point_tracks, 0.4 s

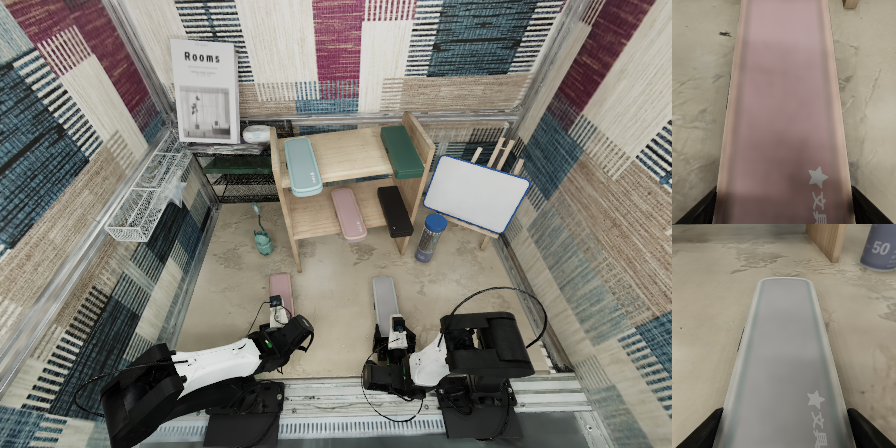R 164 317 866, -3 -48 88, 100 -3 2, 74. L -163 309 879, -12 -7 99, 98 -16 11, 74. Camera 897, -2 -64 -77
0: (398.8, 363.7, 0.760)
1: (374.6, 328.4, 0.865)
2: (405.1, 327.2, 0.867)
10: (280.4, 342.3, 0.760)
11: (298.4, 320.7, 0.884)
12: (268.2, 326.5, 0.874)

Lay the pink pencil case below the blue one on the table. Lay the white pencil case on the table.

0: (401.6, 364.6, 0.768)
1: (374.9, 329.1, 0.872)
2: (411.5, 327.7, 0.872)
10: (279.2, 344.9, 0.766)
11: (300.0, 322.5, 0.891)
12: (264.0, 329.5, 0.879)
